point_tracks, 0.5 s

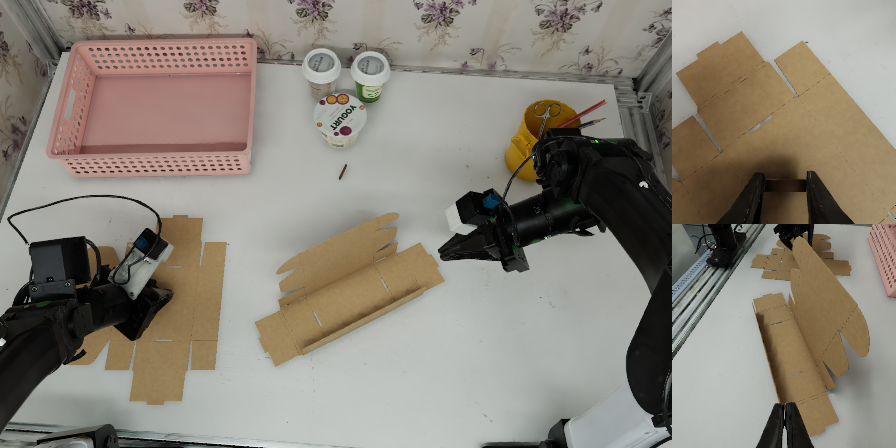R 154 39 751, -82 37 44, -16 -88 45, 0. L -276 104 852, 34 -7 94, 80 54 -25, 28. Camera 842, 0 -44 -90
0: (535.1, 220.0, 0.698)
1: (450.9, 259.4, 0.747)
2: (447.3, 246.1, 0.756)
10: (99.6, 307.8, 0.740)
11: (168.7, 300.1, 0.846)
12: (146.3, 282.5, 0.858)

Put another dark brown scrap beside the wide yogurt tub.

0: (535.1, 220.1, 0.698)
1: (450.9, 259.4, 0.747)
2: (447.3, 246.1, 0.756)
10: (101.8, 305.2, 0.741)
11: (170.2, 296.0, 0.847)
12: (150.1, 280.2, 0.858)
